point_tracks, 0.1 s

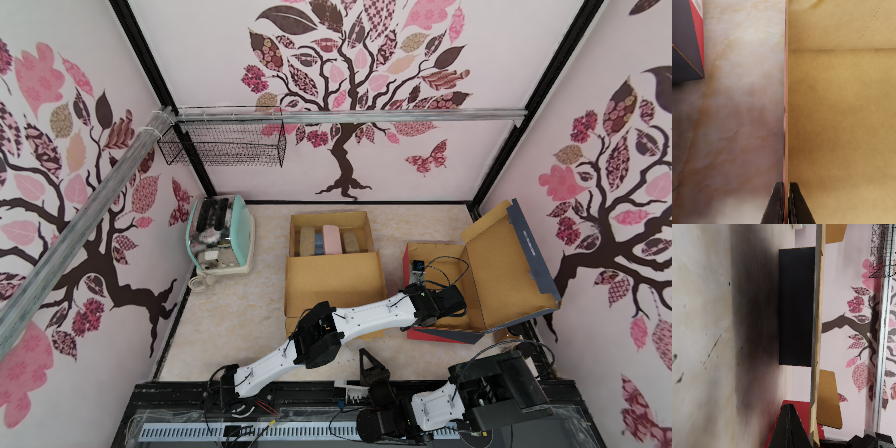R 77 364 758, -34 -60 73, -3 -76 -64, 0. L 232 216 847, 8 -4 100, 99 7 -8, 2. Camera 887, 0 -64 -77
0: (383.7, 400.3, 0.671)
1: (363.5, 356.0, 0.765)
2: (363.7, 352.7, 0.752)
10: (419.0, 306.5, 0.728)
11: (414.1, 293.7, 0.847)
12: (406.9, 293.1, 0.848)

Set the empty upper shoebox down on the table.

10: (416.9, 307.1, 0.740)
11: (409.7, 292.9, 0.859)
12: (403.4, 292.3, 0.860)
